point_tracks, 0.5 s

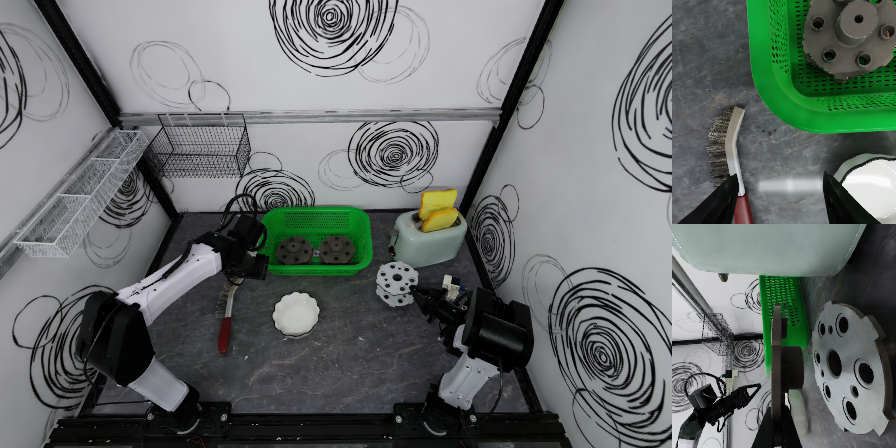R 228 193 889, -67 -45 59, 8 75 66, 6. L -244 136 883, -2 33 94, 100 9 -1, 64. Camera 882, -1 -67 -74
0: (450.1, 315.1, 0.818)
1: (413.9, 286.9, 0.880)
2: (413.1, 292.2, 0.897)
10: (241.4, 261.8, 0.770)
11: (266.8, 272.0, 0.882)
12: (238.3, 269.3, 0.883)

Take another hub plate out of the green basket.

0: (450.1, 315.1, 0.818)
1: (413.8, 287.5, 0.882)
2: (413.2, 291.7, 0.896)
10: (273.6, 226.1, 0.859)
11: (297.5, 245.2, 0.956)
12: (274.4, 237.4, 0.979)
